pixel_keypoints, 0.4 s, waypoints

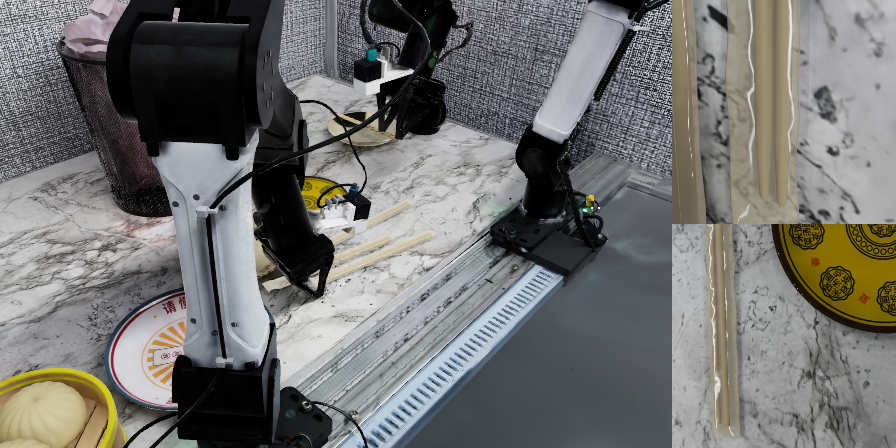R 92 -157 908, -33 90 30, -62 -44 65, 34. L -38 81 769, 21 73 65, 56 46 -69, 34. Camera 516, 0 -82 -57

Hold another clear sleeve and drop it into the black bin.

R584247500569365498544347502 L469480522499589524480561518
